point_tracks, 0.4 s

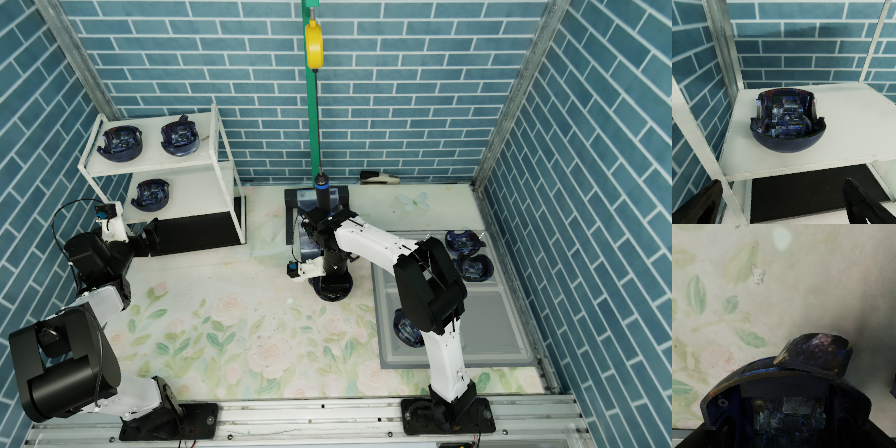R -10 161 923, -7 64 76, -5 -76 64, 76. L -495 -3 872, -4 -66 75, 100 -3 3, 89. Camera 896, 1 -62 -78
0: (335.3, 259.3, 0.831)
1: (332.9, 301.8, 0.892)
2: (331.2, 269.8, 0.953)
10: (115.7, 258.1, 0.782)
11: (159.0, 222.3, 0.874)
12: (114.2, 223.5, 0.871)

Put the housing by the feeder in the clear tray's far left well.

0: (358.9, 251.8, 0.827)
1: (351.7, 292.0, 0.893)
2: (353.5, 264.1, 0.947)
10: (115.7, 258.1, 0.782)
11: (159.1, 222.3, 0.874)
12: (114.1, 223.4, 0.870)
